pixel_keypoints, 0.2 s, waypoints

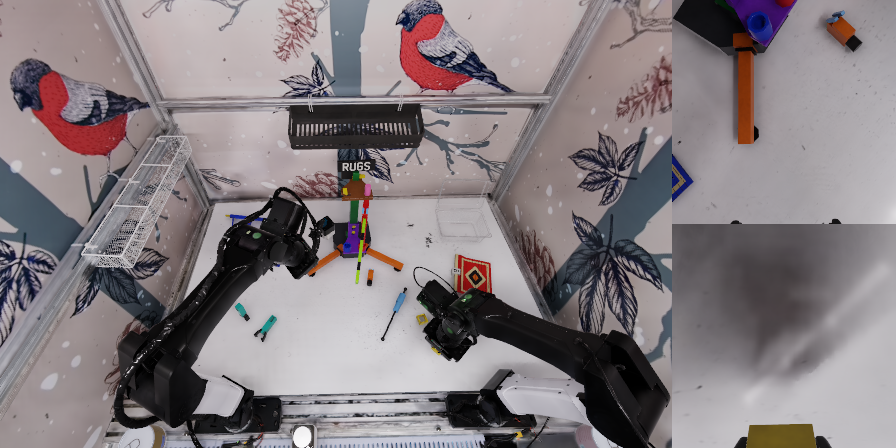R 272 328 804, 1 64 77, 68 56 -48, 25. L -67 88 770, 34 23 91, 60 69 -40, 33. Camera 876, -1 -65 -76

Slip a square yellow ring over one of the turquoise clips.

R616659495600681487606689502 L441559502471582501456557504
